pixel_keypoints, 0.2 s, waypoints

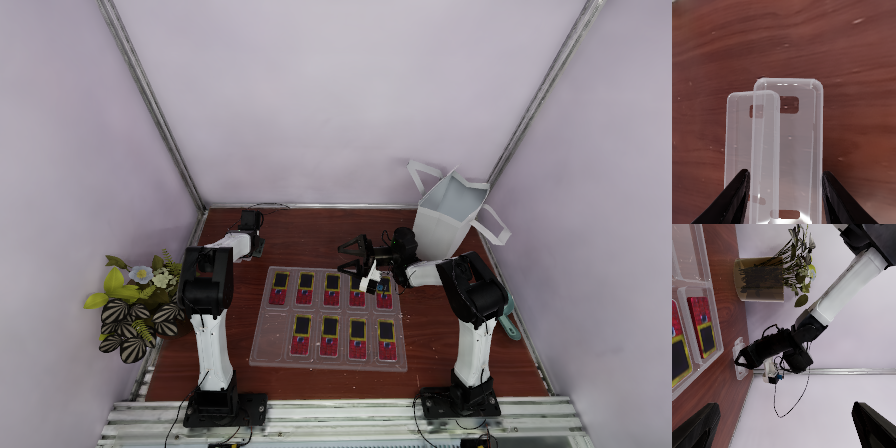R 19 106 859, -99 8 -8, 1 -66 -75, 94. L -325 82 1059, -33 14 93, 92 25 29, 52. Camera 903, 3 -65 -76

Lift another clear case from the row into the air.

R546548500506568496507537504 L410520455418521461401516462
